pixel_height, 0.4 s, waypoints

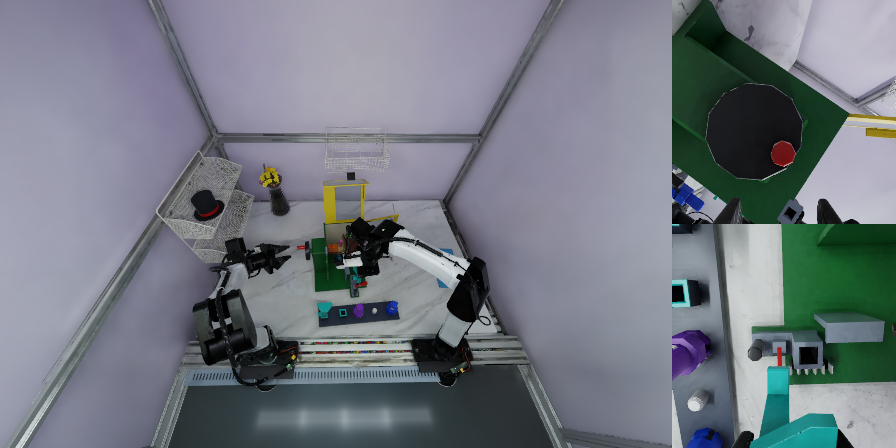R 95 730 363, -20 98 -1, -8 -1 100, 33. L -184 724 438, 79 31 53, -6 -82 57, 37. Camera 892, 1 78 62, 100 -1 0

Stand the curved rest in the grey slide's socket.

R357266162500497500489 L287252168500500500501
